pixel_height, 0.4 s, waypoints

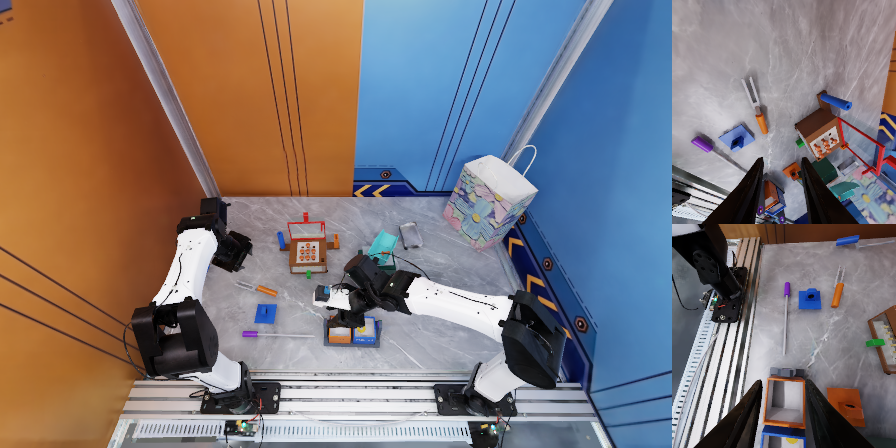R -14 741 299, -68 73 -5, -3 4 100, 43. L -271 700 454, 14 95 29, 41 -32 85, 38. Camera 879, 0 76 64, 100 0 0

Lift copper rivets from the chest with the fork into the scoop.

R295294108506524519501 L235241239529512517499
